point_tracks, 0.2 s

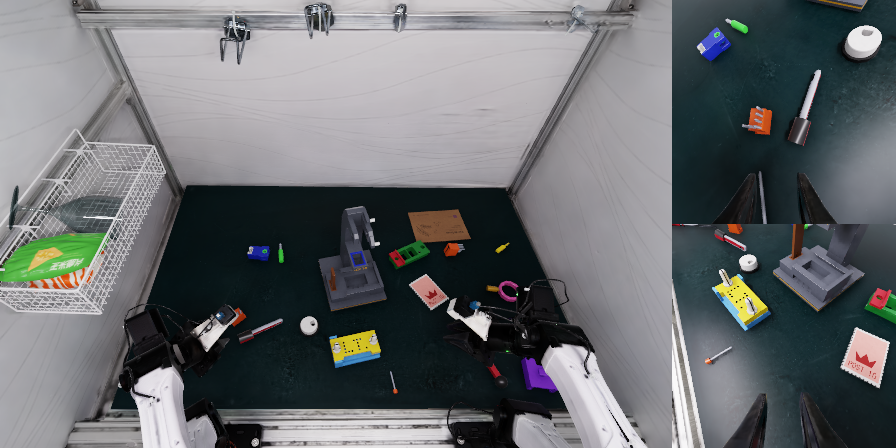R 257 243 784, -69 14 71, 45 -68 58, 25. L -267 257 807, 29 0 96, 70 68 -22, 34. Camera 877, 1 -64 -77
0: (507.4, 338.3, 0.699)
1: (448.8, 342.3, 0.771)
2: (454.1, 324.9, 0.797)
10: (182.1, 354.9, 0.692)
11: (226.8, 345.3, 0.801)
12: (212.0, 327.6, 0.813)

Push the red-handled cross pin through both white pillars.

0: (507.4, 338.2, 0.699)
1: (448.7, 342.5, 0.770)
2: (454.1, 324.8, 0.797)
10: (168.5, 361.3, 0.679)
11: (212.2, 354.4, 0.790)
12: (196.5, 336.8, 0.802)
